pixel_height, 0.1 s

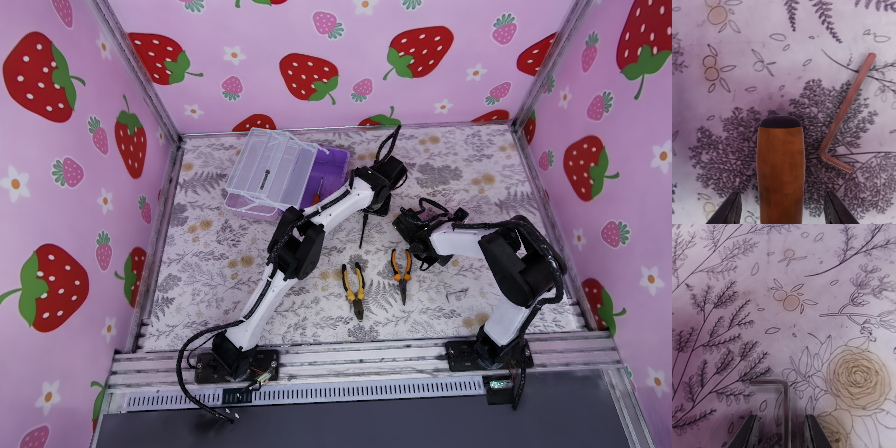R 280 957 481, 49 74 46, 68 0 -73, 27. L 72 947 600, -3 92 40, 97 11 -20, 47. Camera 971, -2 87 49, 100 3 0

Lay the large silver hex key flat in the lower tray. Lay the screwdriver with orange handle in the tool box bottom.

R445244010497500500488 L369205026500500499488
